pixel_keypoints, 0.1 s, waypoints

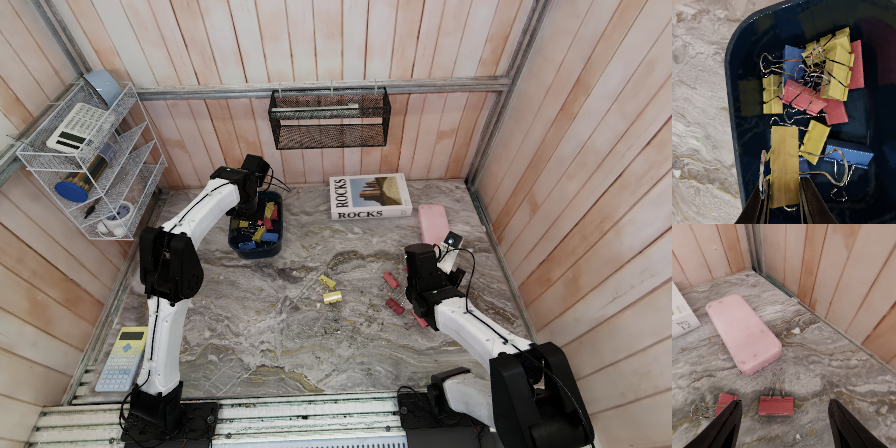R 282 100 847, 55 -26 79, 79 45 -41, 62. L -266 -22 988, -22 29 93, 97 15 19, 20. Camera 857, -2 -64 -77

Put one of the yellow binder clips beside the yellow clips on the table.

R594585500596547498623569502 L409464478415485480406484482
